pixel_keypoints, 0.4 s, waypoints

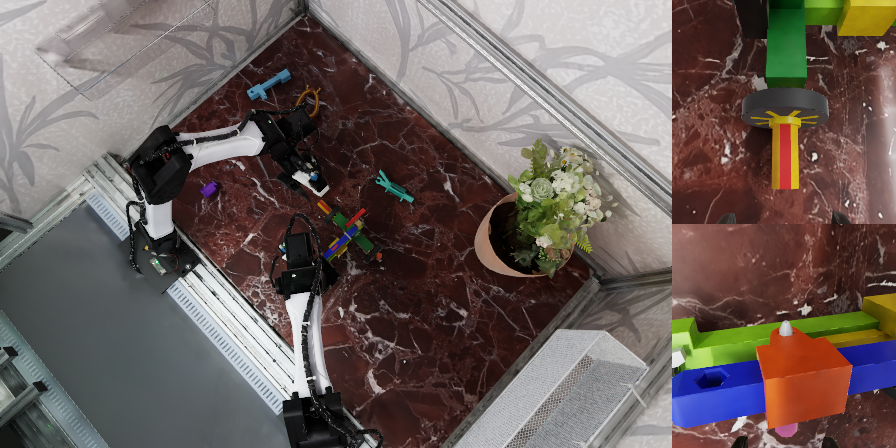R -29 133 1063, 22 8 97, 71 -70 -10, 32. L -57 -83 1137, 48 63 61, -70 70 -17, 43. Camera 1166, 0 -21 -98

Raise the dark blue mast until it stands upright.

R474585500479595500497569500 L457411510473475506492447507
